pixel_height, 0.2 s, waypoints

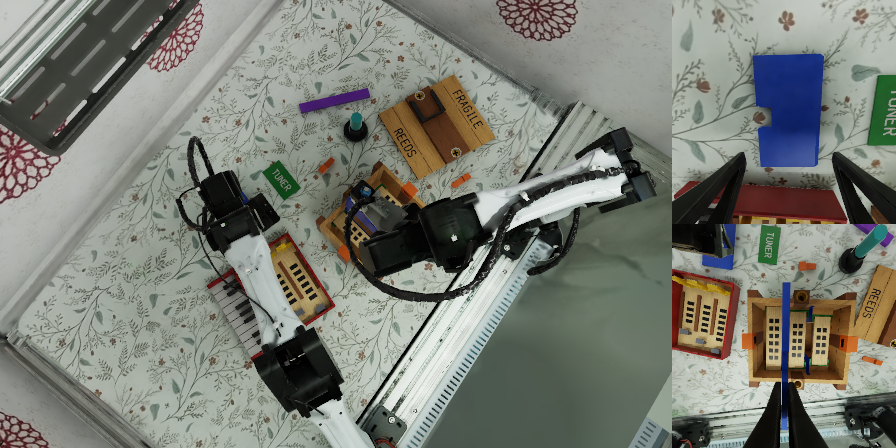R 92 802 134, -24 95 22, 70 1 71, 6. L -195 945 178, -16 97 21, 80 0 60, 89. Camera 985, 0 98 19, 100 0 0

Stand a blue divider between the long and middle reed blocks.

R387232180502501499494 L246225039500499499501
